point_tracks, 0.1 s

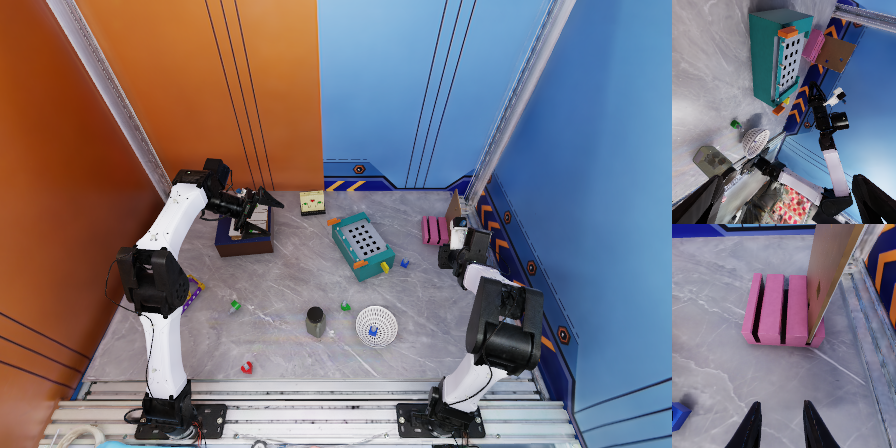R 347 83 976, 4 -15 99, 100 2 -3, 29. L -175 -12 864, 86 30 40, 46 -80 -39, 91. Camera 879, 0 -65 -76
0: (462.5, 261.3, 0.857)
1: (440.5, 250.6, 0.977)
2: (456.6, 251.0, 0.975)
10: (228.1, 205.1, 0.816)
11: (280.0, 202.7, 0.842)
12: (264.5, 235.3, 0.886)

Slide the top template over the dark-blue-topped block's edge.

0: (459.5, 259.1, 0.843)
1: (435.5, 251.1, 0.962)
2: (452.0, 250.4, 0.962)
10: (216.1, 201.2, 0.806)
11: (268.9, 197.4, 0.840)
12: (253.2, 227.7, 0.894)
